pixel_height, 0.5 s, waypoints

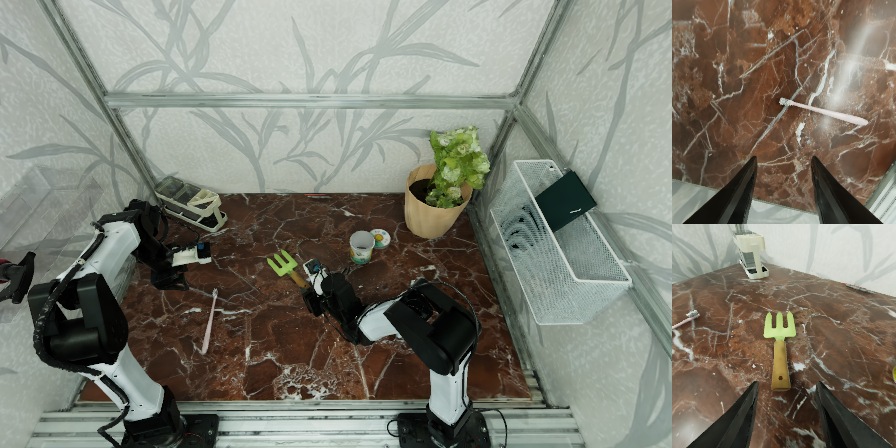R -65 827 462, -54 46 70, 79 0 61, 57. L -400 770 448, 20 98 7, 31 0 -95, 56. Camera 887, 0 77 64, 100 0 0

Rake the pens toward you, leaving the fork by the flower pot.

R305286019504495504499 L184278118500500500501
